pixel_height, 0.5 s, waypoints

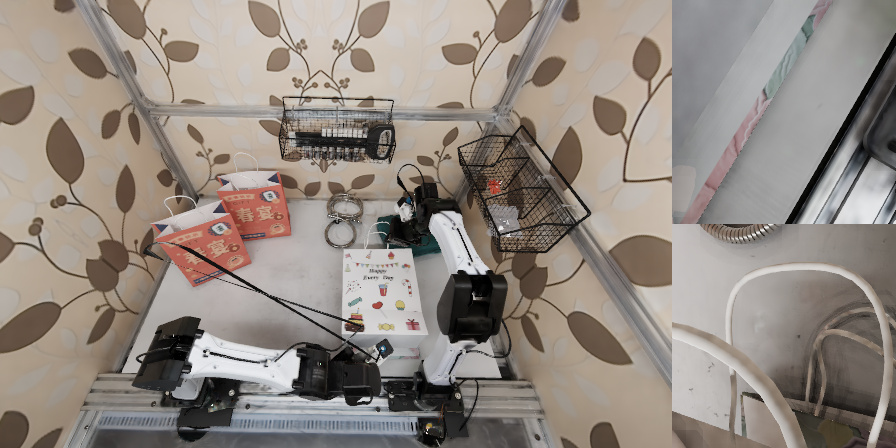R 168 704 511, -47 84 26, 88 48 4, 3. L 77 770 160, 49 82 31, 51 2 -86, 0. Camera 891, 0 77 63, 100 0 0

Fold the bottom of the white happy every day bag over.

R393244172495496501497 L378370126500499497500
